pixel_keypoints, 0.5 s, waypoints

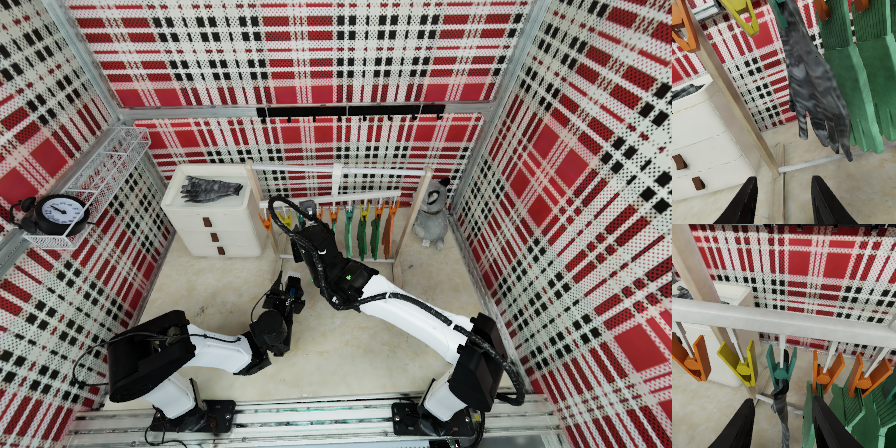R -75 8 730, -29 -53 80, 95 -23 20, 41. L -134 148 805, 2 -76 65, 94 24 25, 36. Camera 885, 0 -67 -75

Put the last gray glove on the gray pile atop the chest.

R482548500457510499483499501 L482632497491567485467570491
